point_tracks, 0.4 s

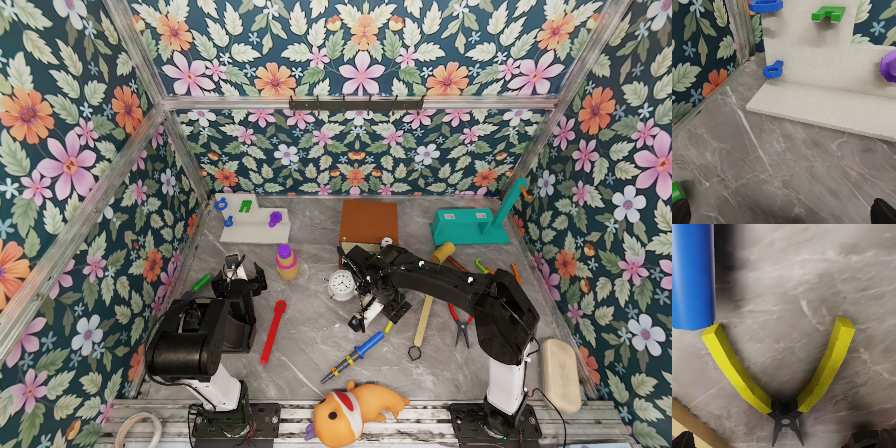R 130 223 875, 13 53 84, -71 -54 45, 92. L -285 136 925, -31 -55 78, 95 -20 24, 93. Camera 889, -1 -64 -77
0: (382.5, 288.9, 0.775)
1: (399.1, 318.1, 0.850)
2: (367.6, 291.6, 0.900)
10: (242.0, 300.3, 0.832)
11: (258.0, 265.8, 0.939)
12: (218.6, 274.9, 0.912)

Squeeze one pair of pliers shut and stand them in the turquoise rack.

0: (384.9, 292.5, 0.805)
1: (400.9, 319.7, 0.881)
2: (369.2, 295.0, 0.930)
10: (241.9, 300.3, 0.832)
11: (258.0, 265.8, 0.939)
12: (218.5, 274.9, 0.912)
